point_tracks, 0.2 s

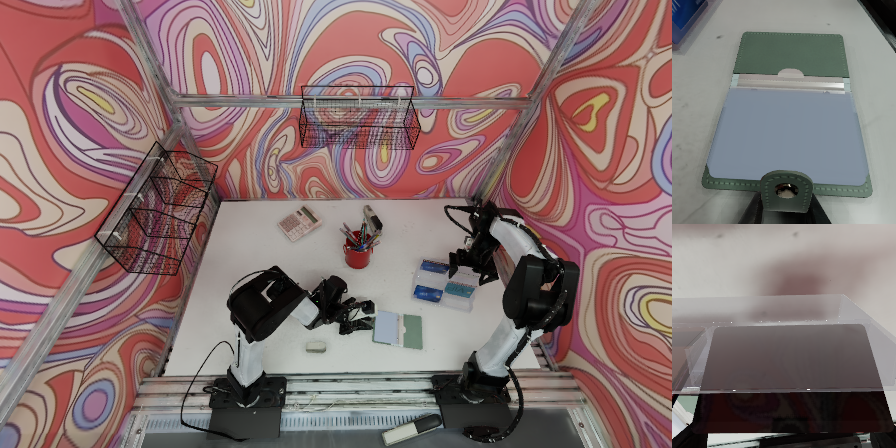R 407 171 864, -6 77 64, 96 21 -16, 89. L 105 316 873, 85 40 34, -9 76 -65, 21. Camera 888, 1 -63 -77
0: (480.6, 251.6, 0.787)
1: (447.5, 274.3, 0.873)
2: (483.6, 282.8, 0.855)
10: (336.7, 312.7, 0.832)
11: (368.8, 330.0, 0.860)
12: (369.0, 317.2, 0.886)

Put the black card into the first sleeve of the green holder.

0: (481.1, 250.5, 0.782)
1: (447.8, 272.6, 0.870)
2: (484.4, 280.7, 0.853)
10: (336.8, 312.7, 0.832)
11: (368.9, 328.8, 0.862)
12: (369.0, 318.3, 0.884)
